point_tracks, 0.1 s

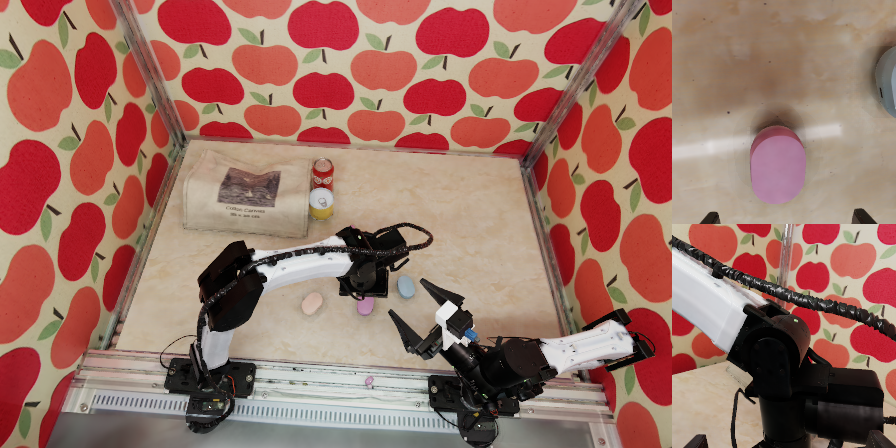R 133 135 696, -67 -69 27, 74 -62 26, 77. L 73 161 953, 14 46 88, 99 2 -17, 62. Camera 974, 2 -54 -84
0: (462.5, 353.1, 0.663)
1: (391.7, 319.1, 0.683)
2: (429.4, 282.4, 0.708)
10: (361.9, 273.3, 0.848)
11: (383.0, 291.3, 0.946)
12: (349.2, 289.8, 0.960)

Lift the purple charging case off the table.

0: (466.7, 351.4, 0.658)
1: (395.4, 317.0, 0.679)
2: (433.5, 280.2, 0.704)
10: (361.8, 274.7, 0.847)
11: (380.4, 294.6, 0.947)
12: (345.9, 293.8, 0.955)
